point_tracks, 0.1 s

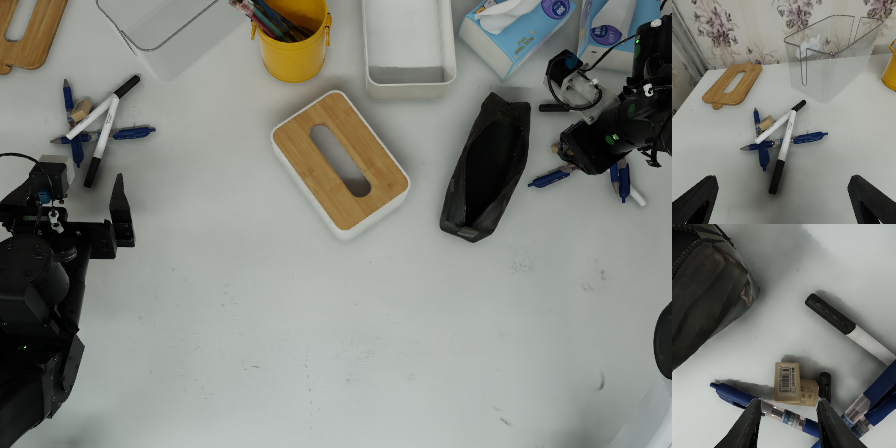R 328 -108 877, -14 7 99, 80 -58 15, 38. L -314 -50 787, -6 -82 57, 99 3 15, 89. Camera 868, 2 -23 -97
0: (630.1, 125.3, 0.758)
1: (561.7, 156.6, 0.872)
2: (593.6, 132.7, 0.881)
10: (60.2, 267.5, 0.719)
11: (124.5, 184.7, 0.795)
12: (30.7, 181.1, 0.779)

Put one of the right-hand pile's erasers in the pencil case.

0: (619.1, 131.1, 0.779)
1: (554.4, 161.8, 0.893)
2: (585.9, 139.1, 0.902)
10: (60.2, 267.5, 0.719)
11: (124.5, 184.6, 0.795)
12: (30.7, 181.0, 0.779)
